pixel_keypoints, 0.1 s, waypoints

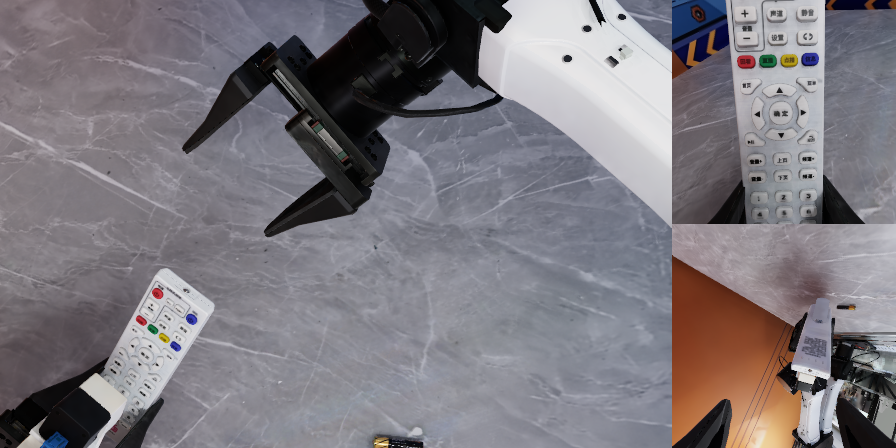R -65 -30 588, -74 56 36, 65 73 19, 73. L -168 134 674, 52 -60 61, 78 63 -4, 49. Camera 768, 0 -32 -95

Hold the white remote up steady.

R516311489345427478437565463 L159894476291746450265712445
